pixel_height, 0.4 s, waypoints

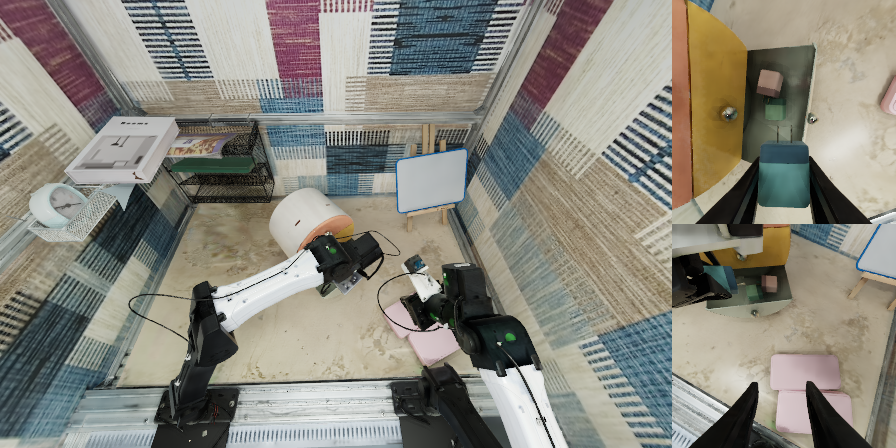R 184 584 242, -27 77 58, 88 -5 48, 50. L 8 636 334, 2 89 45, 67 32 -67, 41. Camera 800, -1 78 63, 100 1 0

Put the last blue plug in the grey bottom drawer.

R412298207497504505499 L327271127463499511488
